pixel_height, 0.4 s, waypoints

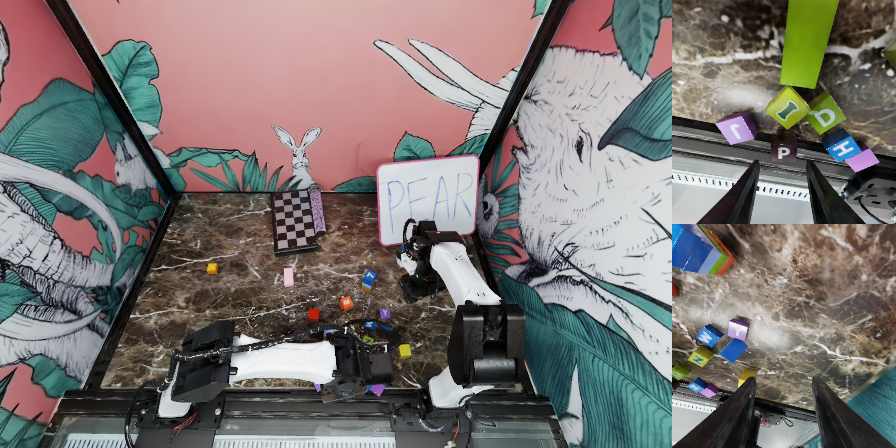R 223 790 378, 0 100 -1, 92 1 39, 59. L 13 852 158, -2 100 0, 98 2 21, 48. Camera 895, 0 78 62, 100 0 0

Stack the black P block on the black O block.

R417296105500500500501 L341393015499501499501
